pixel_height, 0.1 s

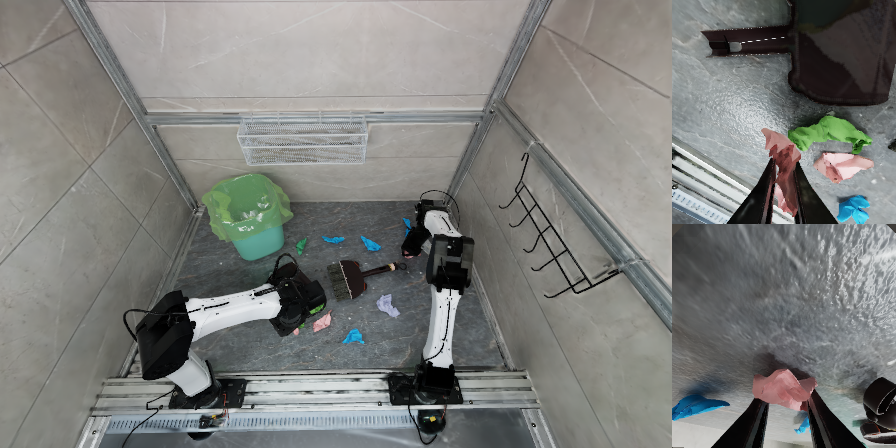R 284 888 602, -18 98 10, -48 0 -87, 35. L -141 830 295, -14 98 15, 75 1 66, 17. Camera 902, 0 77 64, 100 0 0

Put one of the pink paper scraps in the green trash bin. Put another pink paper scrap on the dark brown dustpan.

R410245057498500500498 L290322073500500500499
